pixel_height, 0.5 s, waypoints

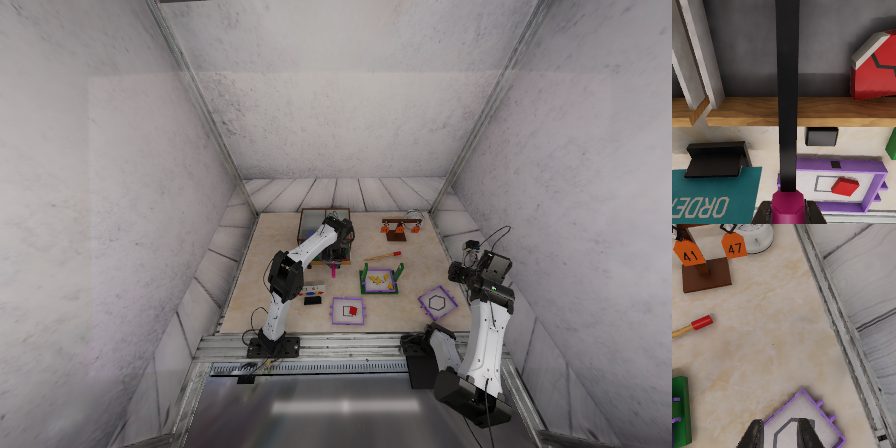R 452 649 339, 19 70 69, 97 -1 -25, 21. L -13 766 410, -2 99 -13, 100 2 0, 15. Camera 902, 0 76 65, 100 0 0

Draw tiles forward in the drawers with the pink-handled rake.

R455267251500499500500 L333267147499499500485
